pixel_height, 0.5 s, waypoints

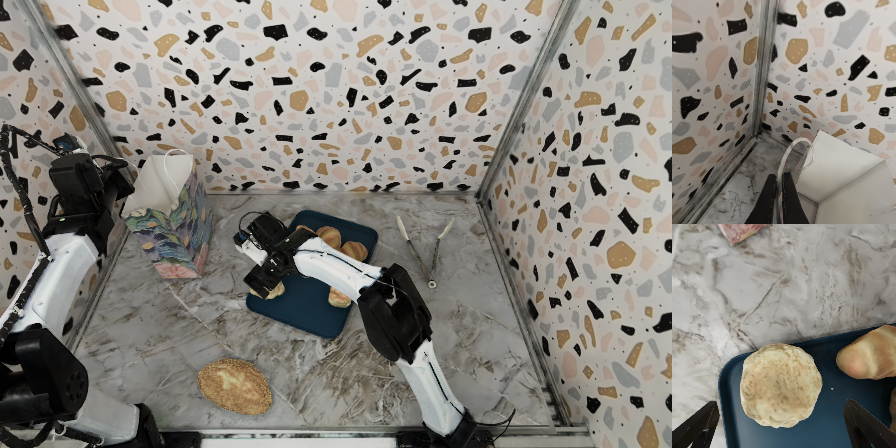R -167 781 506, -41 87 29, 53 -4 85, 92. L -494 537 603, -35 29 89, 89 -21 41, 4. Camera 879, 1 76 65, 100 -1 0

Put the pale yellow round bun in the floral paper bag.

R266286027500501500501 L108174342500500500496
